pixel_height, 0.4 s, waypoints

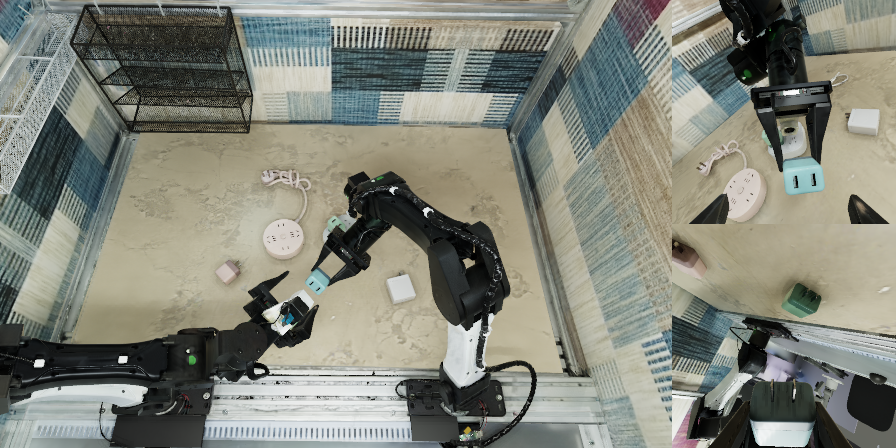R -20 801 320, -66 58 -48, 74 37 -57, 39. L -68 744 258, 56 31 77, 65 42 -64, 80. Camera 938, 1 88 48, 100 -1 0

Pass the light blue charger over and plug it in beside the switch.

R320270155494509508461 L298293193500500500501
